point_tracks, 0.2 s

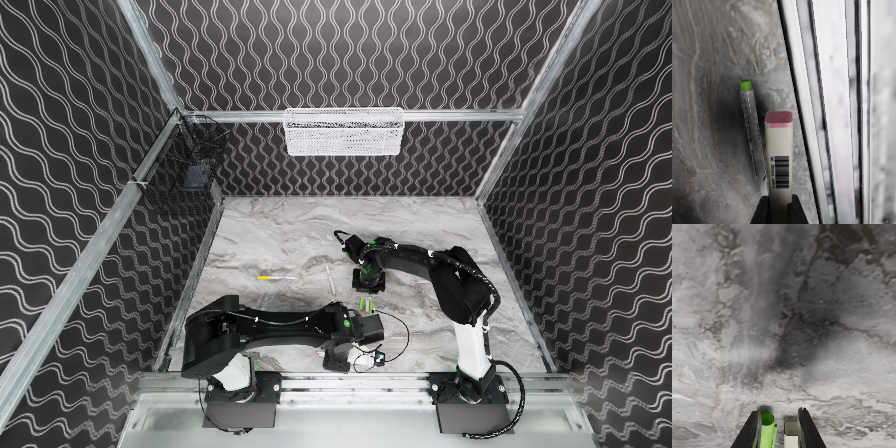R 101 225 937, -2 62 78, 99 10 -5, 22. L 8 367 766, 1 63 78, -20 76 -62, 11. Camera 899, -1 -63 -77
0: (370.1, 274.0, 0.843)
1: (359.8, 290.4, 0.938)
2: (372.2, 291.8, 0.936)
10: (339.1, 344.8, 0.673)
11: (338.0, 363.7, 0.756)
12: (340.1, 351.9, 0.775)

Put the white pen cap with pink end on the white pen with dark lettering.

0: (370.2, 276.3, 0.853)
1: (360.9, 293.3, 0.947)
2: (373.3, 294.5, 0.944)
10: (339.1, 344.8, 0.673)
11: (338.3, 361.6, 0.759)
12: (339.7, 353.9, 0.772)
